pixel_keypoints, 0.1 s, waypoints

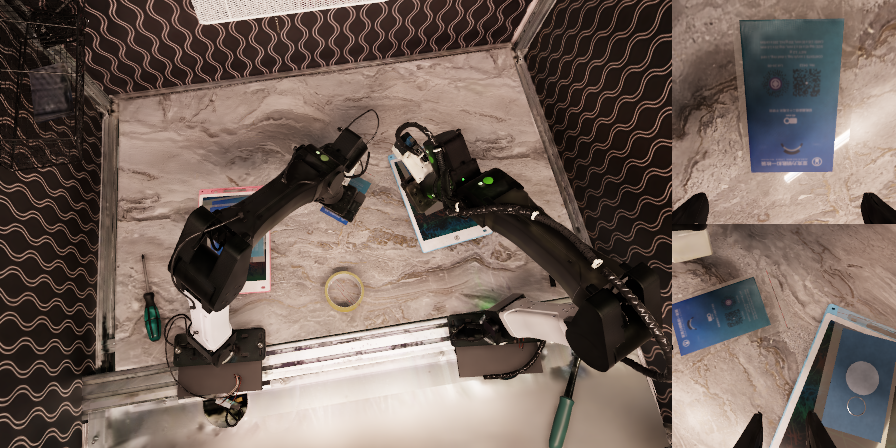R 160 -88 848, -33 -15 93, 77 -61 18, 26. L -4 -54 907, 10 17 98, 86 48 -17, 92. Camera 918, -2 -31 -95

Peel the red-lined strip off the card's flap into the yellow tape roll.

R606446499568448500580431498 L496453538523489532481453533
